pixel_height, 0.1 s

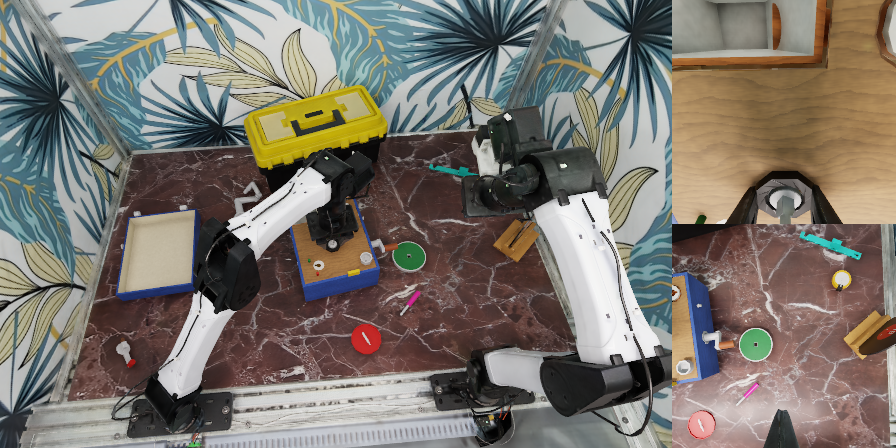R 245 579 426, -4 88 48, 100 1 7, 0. L -19 778 460, -1 100 0, 97 1 25, 36. Camera 882, -1 84 55, 100 1 0

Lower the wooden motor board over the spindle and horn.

R476201303 L332242104500500500512
